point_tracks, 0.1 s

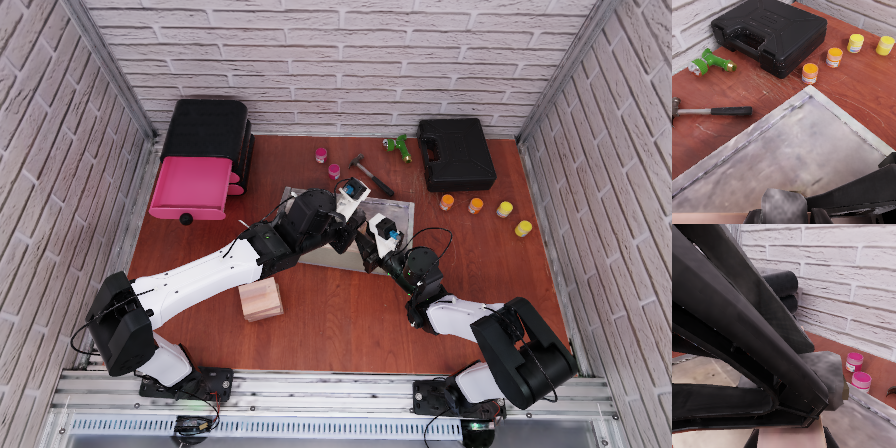R 51 9 884, -66 -65 37, 75 -58 32, 21. L 43 -16 843, 63 -26 73, 66 67 -34, 22. Camera 961, 1 -48 -88
0: (397.2, 264.9, 0.839)
1: (352.1, 233.4, 0.877)
2: (365.3, 222.9, 0.890)
10: (319.0, 231.7, 0.755)
11: (362.9, 223.1, 0.836)
12: (349.5, 210.1, 0.850)

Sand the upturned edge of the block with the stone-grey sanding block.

0: (397.1, 264.9, 0.840)
1: (354.5, 232.0, 0.882)
2: (362.7, 225.5, 0.891)
10: (320.8, 234.7, 0.760)
11: (361.5, 226.2, 0.845)
12: (353.8, 218.2, 0.854)
